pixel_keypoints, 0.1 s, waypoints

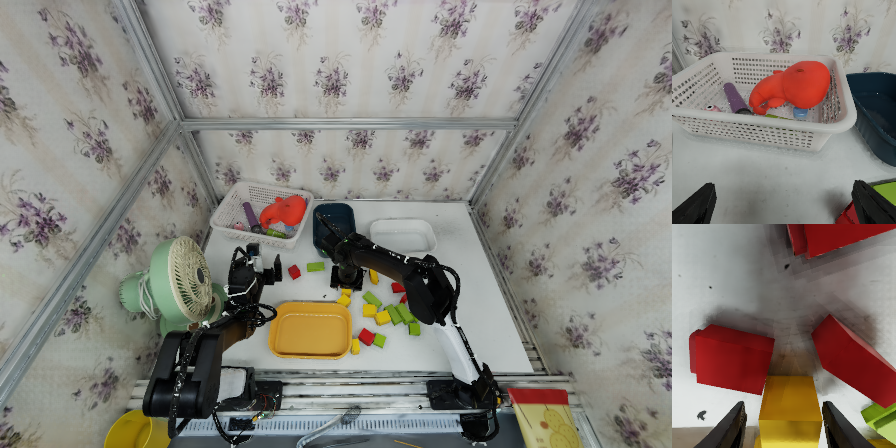R 33 221 946, -3 64 77, 99 9 -4, 50. L -235 107 886, 2 -58 81, 100 4 1, 89. Camera 889, 1 -64 -77

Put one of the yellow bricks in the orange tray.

R513571506502596505519599505 L418592500
